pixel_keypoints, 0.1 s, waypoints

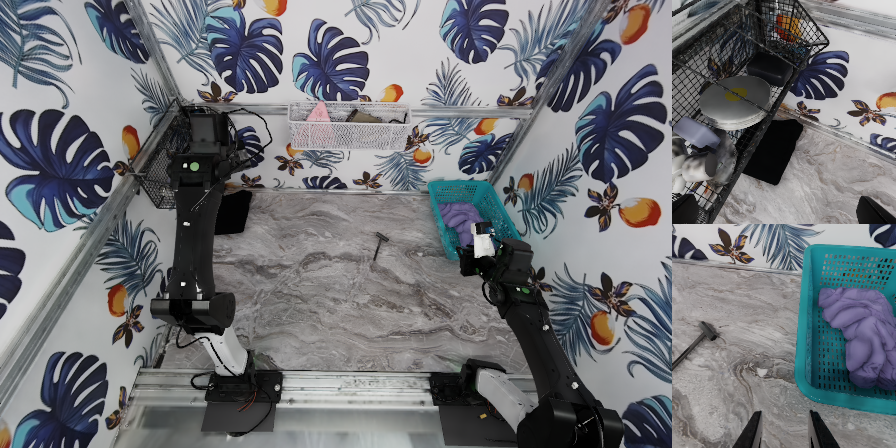R 373 73 812, -12 -36 93, 99 -11 8, 28. L -301 -163 707, -37 -29 88, 90 -33 27, 92. Camera 881, 1 -63 -78

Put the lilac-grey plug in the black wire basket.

R653569501619540500636536501 L386415505408399506361418501
